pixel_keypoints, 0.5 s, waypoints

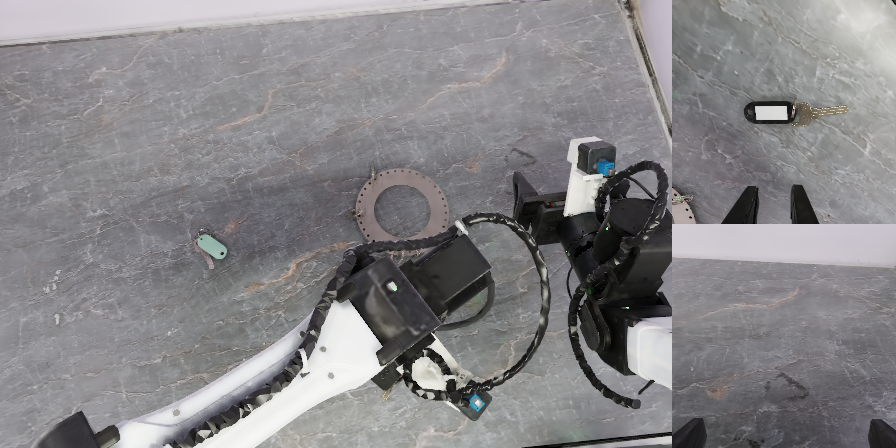R 291 -64 710, -10 -74 67, 99 -13 1, 90. L 74 149 638, 16 36 92, -65 74 -18, 17. Camera 741, 0 -33 -94

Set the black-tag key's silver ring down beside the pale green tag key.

R752531500 L569664508558716500576687502
